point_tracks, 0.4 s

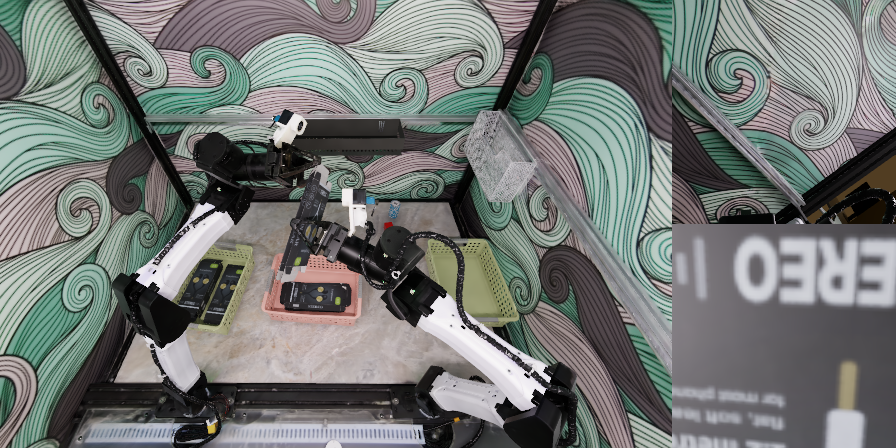R -64 3 554, -88 -45 14, 12 7 99, 86. L -31 -110 552, 96 5 -26, -25 -12 -96, 58. Camera 883, -1 -65 -76
0: (358.3, 254.3, 0.538)
1: (295.9, 223.9, 0.502)
2: (308.8, 227.2, 0.607)
10: (264.0, 167.2, 0.583)
11: (313.2, 160.1, 0.514)
12: (325.7, 172.7, 0.589)

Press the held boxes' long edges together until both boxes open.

0: (359.2, 256.8, 0.513)
1: (293.4, 224.7, 0.500)
2: (314.1, 229.8, 0.598)
10: (264.1, 167.7, 0.583)
11: (314.0, 161.4, 0.518)
12: (325.3, 172.6, 0.586)
